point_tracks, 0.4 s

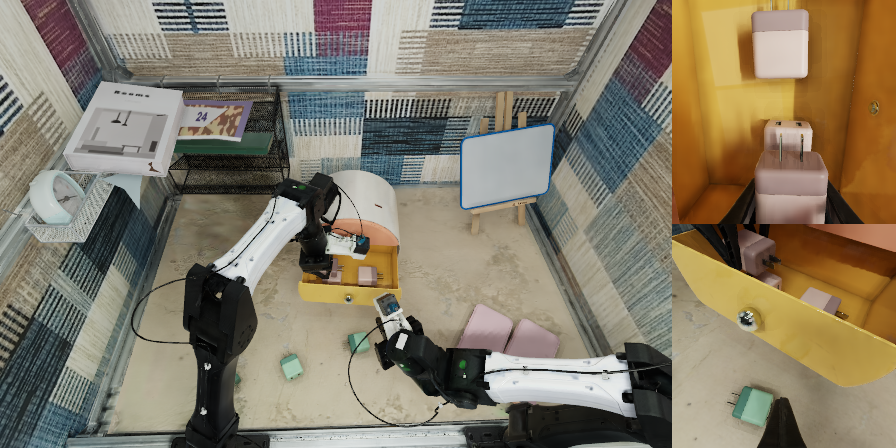R 95 213 795, -39 -29 87, 88 -40 27, 0. L -24 99 860, 22 62 75, -6 78 -62, 41. Camera 885, 0 -63 -77
0: (412.3, 356.5, 0.690)
1: (376.4, 325.0, 0.792)
2: (384.2, 320.7, 0.797)
10: (311.4, 236.0, 0.769)
11: (324.5, 277.9, 0.841)
12: (326.5, 255.8, 0.879)

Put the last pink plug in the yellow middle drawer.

0: (410.9, 360.7, 0.693)
1: (375.2, 326.5, 0.793)
2: (383.2, 322.5, 0.798)
10: (313.9, 240.0, 0.780)
11: (329.3, 279.5, 0.852)
12: (330.9, 261.4, 0.883)
